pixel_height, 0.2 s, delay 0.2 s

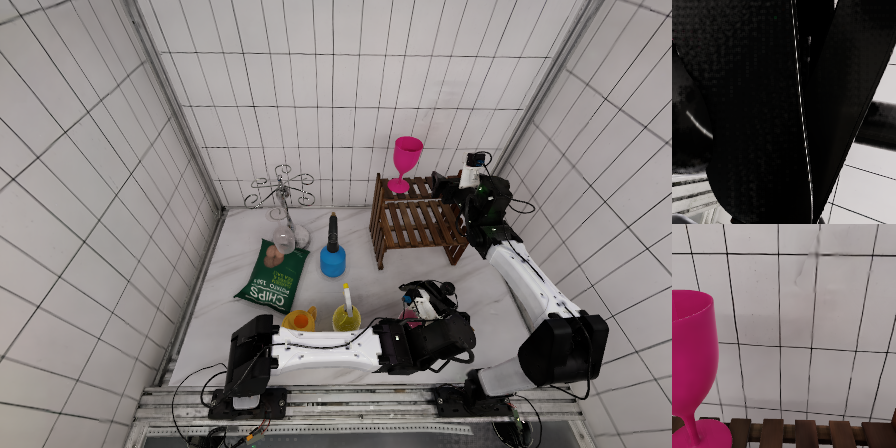R 336 494 618, -11 5 99, 99 0 11, 92. L 300 620 244, 75 43 51, 34 -90 26, 18. Camera 894, 1 76 65, 100 -2 0

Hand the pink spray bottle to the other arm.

R451174400500500500501 L461320278500499499482
